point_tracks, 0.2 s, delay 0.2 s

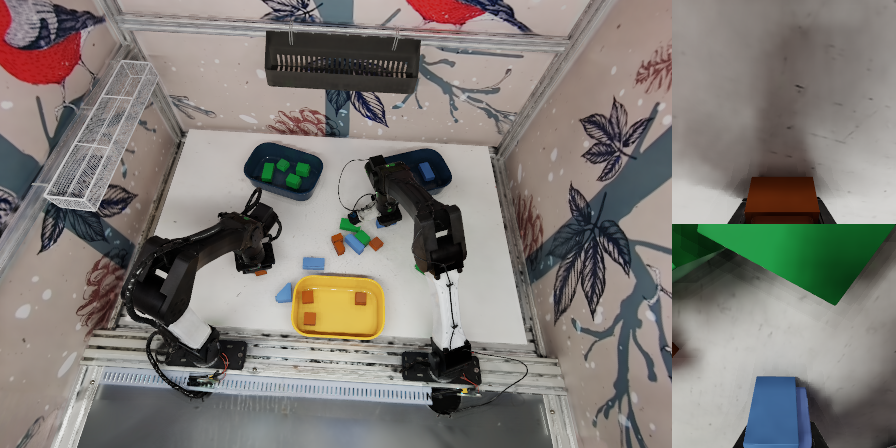R 157 -12 1101, 12 46 88, -26 -84 47, 23. L -222 129 1017, -2 50 87, 97 -21 14, 30. Camera 978, 2 -48 -88
0: (386.4, 200.8, 0.995)
1: (388.2, 226.1, 1.091)
2: (383.7, 214.7, 1.111)
10: (252.4, 250.6, 0.913)
11: (268.6, 266.3, 1.021)
12: (251.3, 270.2, 1.013)

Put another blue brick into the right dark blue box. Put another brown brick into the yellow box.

0: (386.8, 198.4, 0.983)
1: (387.4, 221.1, 1.084)
2: (385.3, 215.8, 1.093)
10: (251.7, 249.2, 0.903)
11: (263.0, 266.1, 1.009)
12: (256.1, 267.7, 1.006)
